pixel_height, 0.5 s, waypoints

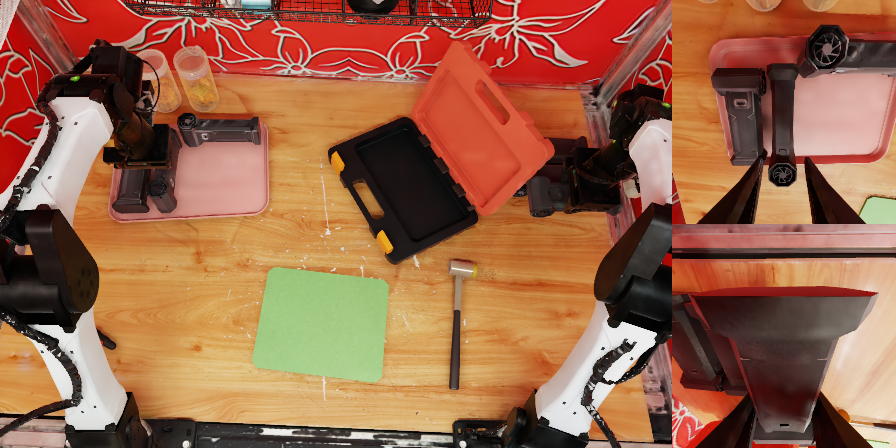R 434 778 411, -7 99 8, -2 7 -100, 50. L -310 750 458, -1 98 19, 100 0 4, 46. Camera 852, 1 91 41, 100 -2 0

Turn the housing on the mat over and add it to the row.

R566205073489502504458 L155162102500500500499
